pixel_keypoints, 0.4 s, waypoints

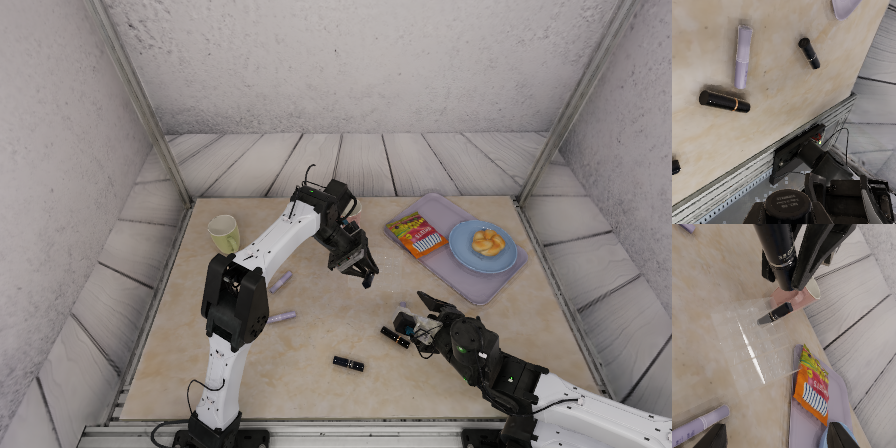R 176 179 774, -41 -44 80, 45 -86 -24, 52. L 79 109 823, 68 65 34, 73 -55 -41, 19. Camera 887, 0 -66 -75

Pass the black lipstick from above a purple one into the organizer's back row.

R618676485573631484590596483 L507526494548567493542576481
